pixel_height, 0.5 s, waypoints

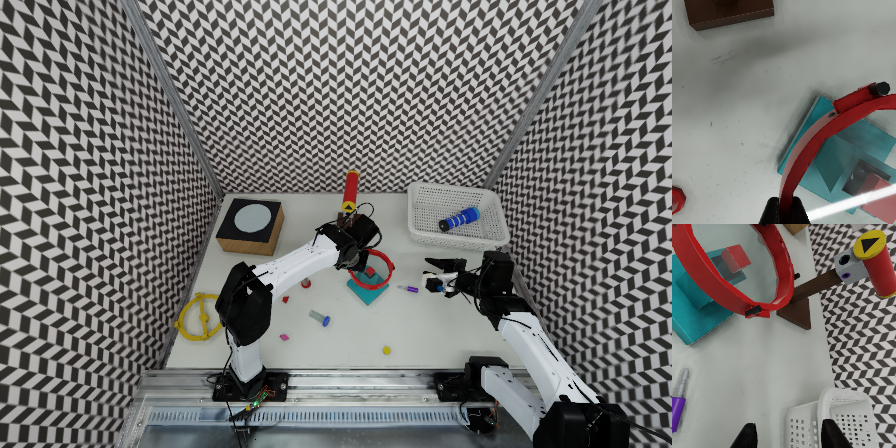R 269 709 397, -64 42 64, 9 -78 61, 37. L 47 748 440, 13 92 37, 95 -1 -31, 7. Camera 881, 0 79 62, 100 0 0

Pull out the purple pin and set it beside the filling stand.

R429267172499500500501 L352264118501500501493
